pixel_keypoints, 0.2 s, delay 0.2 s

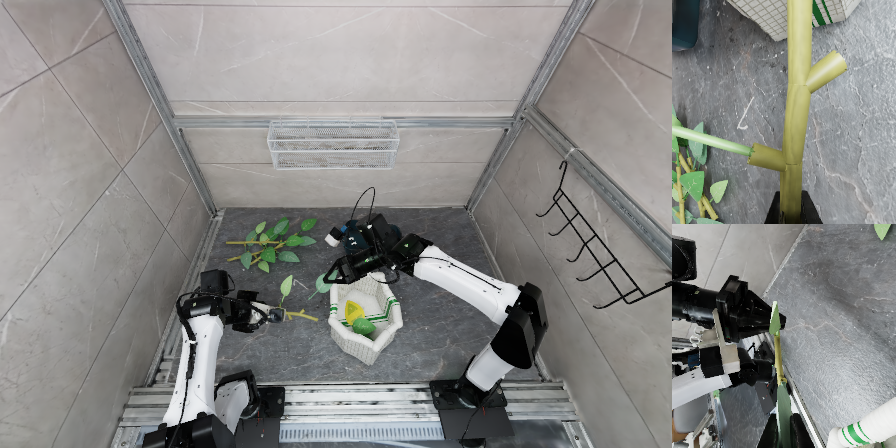R -19 146 724, -84 44 32, 38 6 92, 8. L -198 245 778, 47 23 85, -8 97 -22, 9. Camera 902, 1 -65 -76

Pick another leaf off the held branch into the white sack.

R548559475508588498511585487 L413630497445633497446624491
